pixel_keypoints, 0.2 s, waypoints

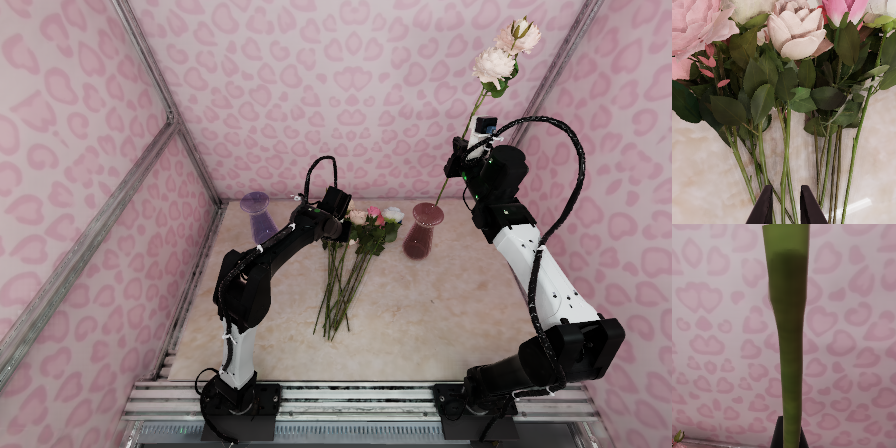R 302 -203 695, -10 -80 60, 99 -10 4, 0. L 14 32 919, 26 18 95, 94 16 -29, 19. Camera 885, -2 -64 -77

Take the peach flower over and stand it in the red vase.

R640428497619377493624376493 L496512565502533557494532547
